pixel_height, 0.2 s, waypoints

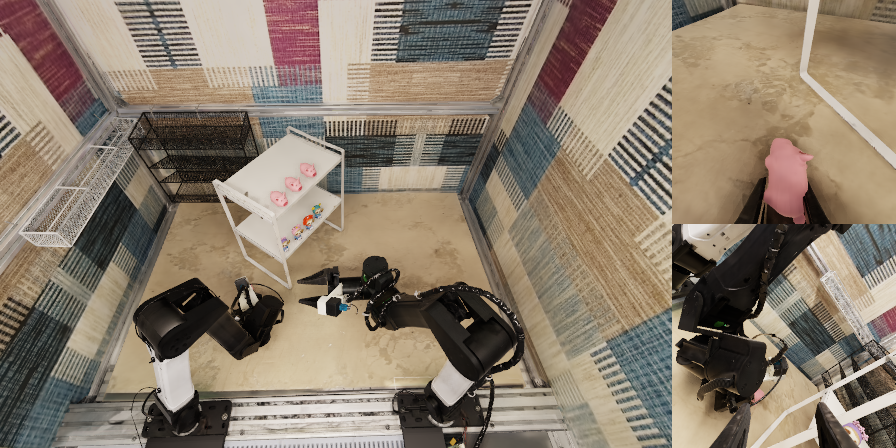R -88 695 349, -100 1 -4, -3 -75 66, 47. L -276 885 431, -37 42 83, 91 -4 42, 21. Camera 898, -1 78 63, 100 1 0

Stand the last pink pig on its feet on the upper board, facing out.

R303293201501500500500 L250295020500500500493
